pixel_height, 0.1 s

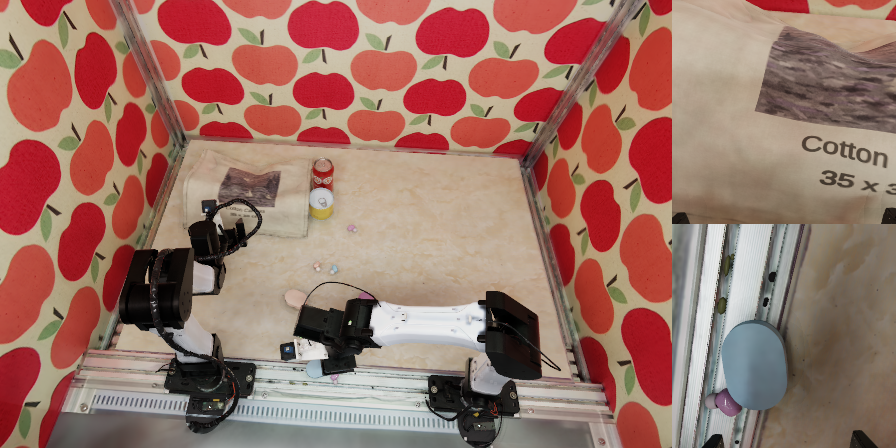R 2 900 232, -21 98 5, -17 -8 98, 61. L -291 914 581, -6 43 90, 100 -4 8, 92. Camera 974, 2 84 54, 100 -2 0

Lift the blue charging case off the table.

R324360073499490492499
